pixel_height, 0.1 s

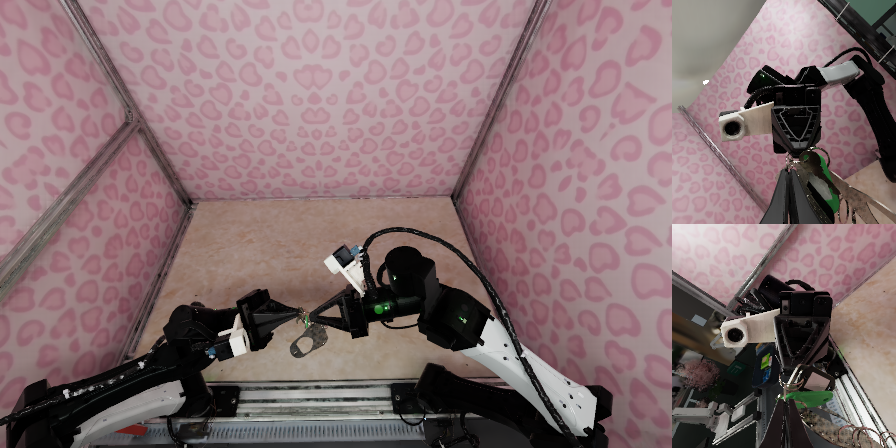R -40 501 197, -97 23 -10, 10 72 68, 1. L -87 511 206, 92 -39 -3, 26 67 -70, 2. Camera 885, -1 77 64, 100 1 0

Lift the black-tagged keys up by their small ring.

R317322410500495493499 L290319399502506479498
